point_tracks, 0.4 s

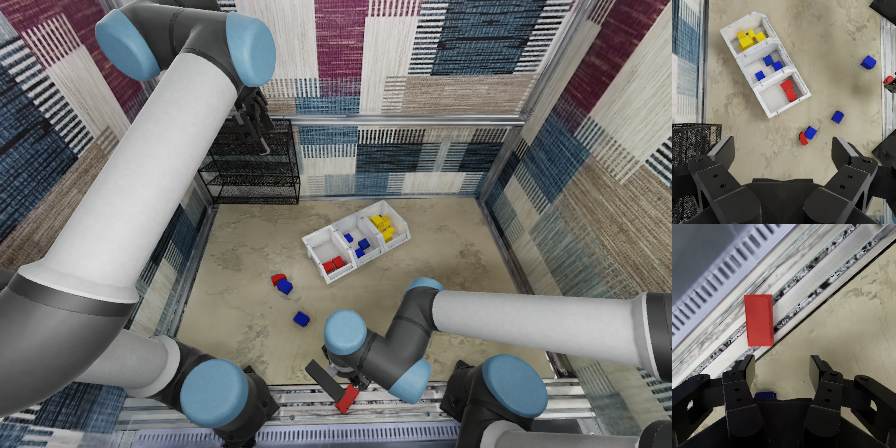R 26 379 720, 4 66 75, -75 -48 46, 50. L -152 -189 626, 28 60 75, 2 77 -63, 85. Camera 884, -1 -63 -77
0: (345.6, 358.6, 0.630)
1: (357.0, 383.2, 0.704)
2: (336.0, 363.4, 0.736)
10: (237.6, 85.8, 0.536)
11: (263.9, 152.9, 0.593)
12: (270.1, 125.2, 0.659)

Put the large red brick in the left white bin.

0: (349.1, 385.9, 0.609)
1: (359.0, 405.6, 0.688)
2: (336.7, 385.0, 0.716)
10: (237.6, 85.6, 0.536)
11: (263.9, 152.8, 0.592)
12: (270.1, 125.1, 0.659)
